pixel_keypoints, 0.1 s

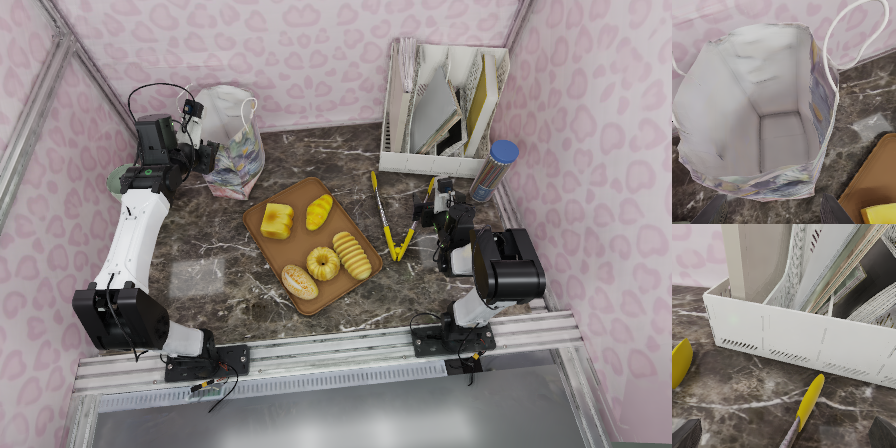R 266 -84 1039, -13 -73 67, 99 -16 2, 93. L -310 -190 885, 12 -47 88, 96 29 2, 54. Camera 979, -2 -48 -88

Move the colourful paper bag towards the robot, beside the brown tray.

L352360512397367509377349522
